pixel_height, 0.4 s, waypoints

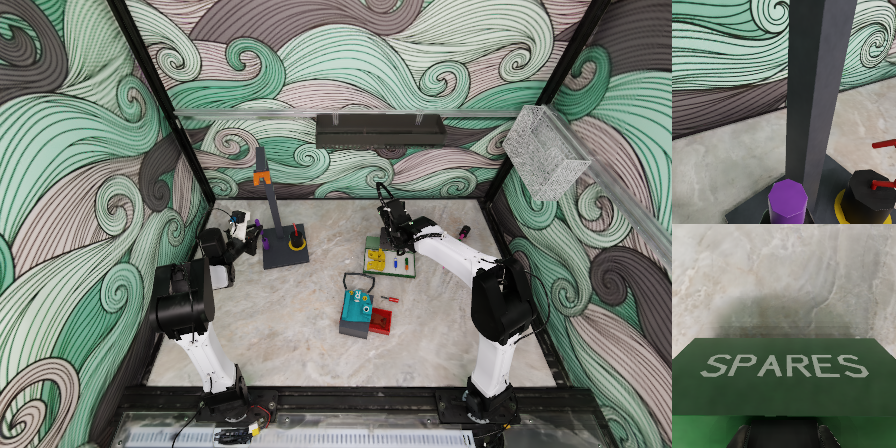R 183 756 564, 7 83 56, 99 0 -12, 34. L -260 741 609, 45 18 88, 89 -1 -45, 13. Camera 879, 0 77 64, 100 0 0

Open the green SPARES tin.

R394229127500500500497 L258224153506501500487
